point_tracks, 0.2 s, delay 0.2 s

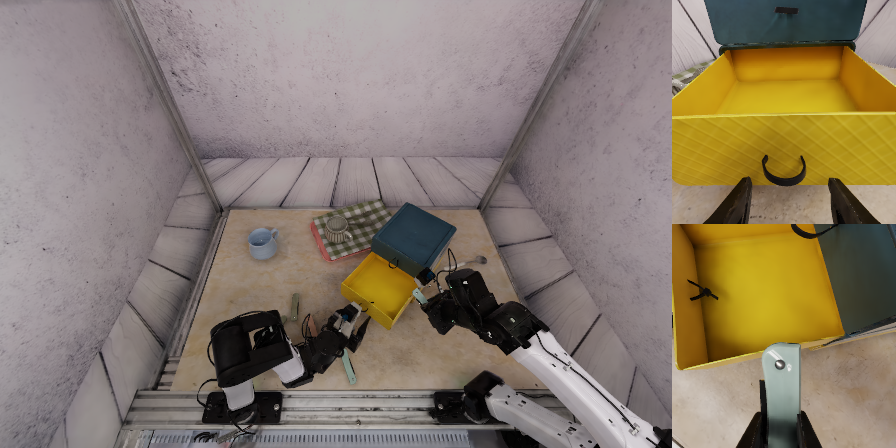R 245 217 750, -30 13 94, 79 -52 33, 23. L 70 265 825, 64 -45 63, 76 49 -42, 47. Camera 903, 0 -66 -75
0: (460.6, 313.2, 0.636)
1: (422.6, 310.7, 0.743)
2: (433.6, 300.9, 0.757)
10: (333.6, 344.0, 0.750)
11: (369.2, 321.8, 0.811)
12: (350.9, 307.5, 0.839)

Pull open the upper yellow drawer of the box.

0: (460.6, 313.2, 0.636)
1: (425.5, 308.0, 0.746)
2: (430.7, 303.3, 0.753)
10: (333.1, 343.5, 0.746)
11: (369.1, 320.3, 0.805)
12: (350.3, 306.1, 0.834)
